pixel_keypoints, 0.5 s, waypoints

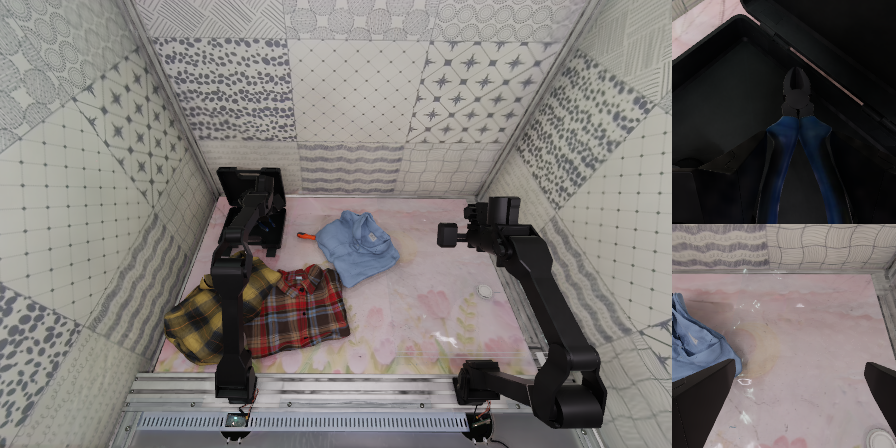R 351 20 760, -3 -13 99, 100 1 3, 86. L -300 -33 1046, -36 11 92, 76 -54 36, 38. Camera 868, 1 -63 -78

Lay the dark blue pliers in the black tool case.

R649523500 L427484521426488513422493526
